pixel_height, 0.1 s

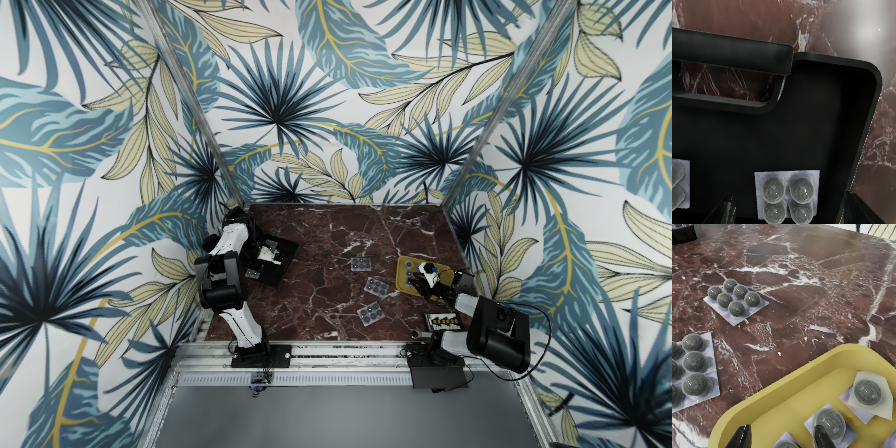R 338 830 374, -64 43 64, 71 2 70, 34. L -291 810 421, 13 99 -5, -17 -2 -98, 61. Camera 900, 1 78 62, 100 -2 0

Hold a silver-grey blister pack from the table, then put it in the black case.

R413277072500499500499 L272263099500495497501
